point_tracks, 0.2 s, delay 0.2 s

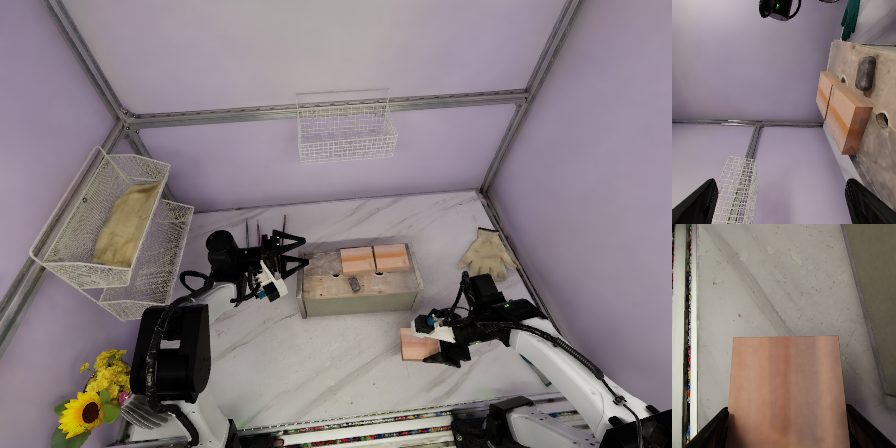R 215 285 753, -62 47 62, 3 -78 62, 72. L -83 70 767, 99 -12 7, 2 65 76, 80. Camera 882, -2 -63 -78
0: (470.8, 330.1, 0.678)
1: (429.1, 363.7, 0.725)
2: (423.4, 324.3, 0.782)
10: (252.0, 258.9, 0.758)
11: (303.9, 264.0, 0.805)
12: (299.6, 240.3, 0.729)

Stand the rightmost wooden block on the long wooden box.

0: (464.3, 311.2, 0.643)
1: (419.2, 337.7, 0.702)
2: (416.9, 315.8, 0.735)
10: (252.1, 258.9, 0.758)
11: (303.9, 264.1, 0.805)
12: (299.6, 240.3, 0.729)
